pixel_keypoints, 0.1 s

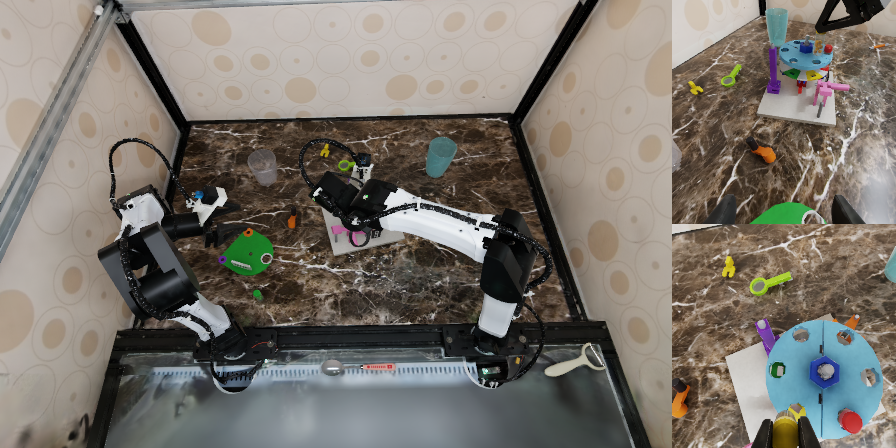R 52 -64 867, 8 -27 96, 99 14 -4, 17. L -236 -15 854, 86 -15 49, 40 80 -44, 58. Camera 923, -2 -47 -88

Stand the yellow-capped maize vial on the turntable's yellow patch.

R522483509521463507528466506 L350502500407513498399470502
